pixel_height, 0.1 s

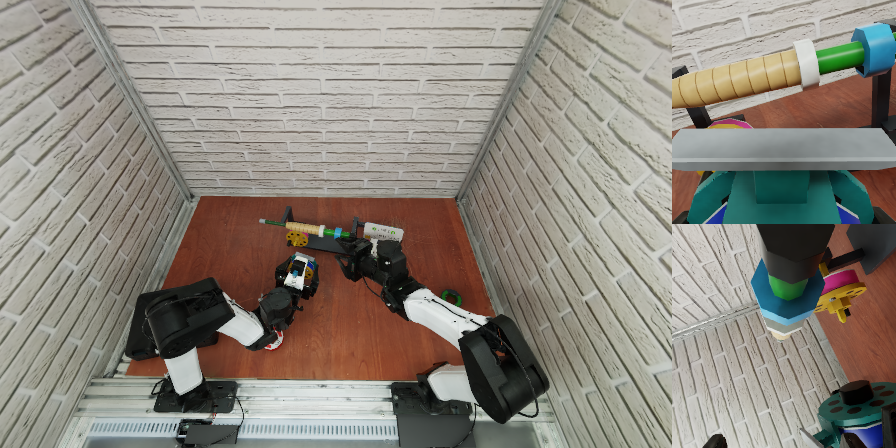R 11 671 450, -72 24 65, -4 92 -38, 56. L -98 744 441, 26 7 96, 94 19 -27, 79. Camera 881, 0 78 63, 100 0 0

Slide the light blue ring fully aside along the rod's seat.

R344246209494514498501 L303264135503493501489
